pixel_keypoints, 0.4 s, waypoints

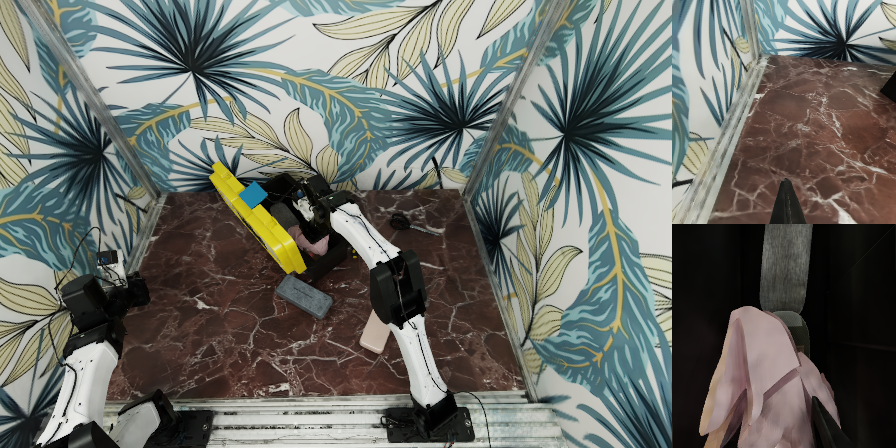R -68 27 983, -29 29 91, 76 -51 40, 34. L -500 131 829, -16 -40 90, 98 -14 11, 0. Camera 925, 0 -60 -80

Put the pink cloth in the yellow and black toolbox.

R488505525473530524484518520 L281622499306577500298579499
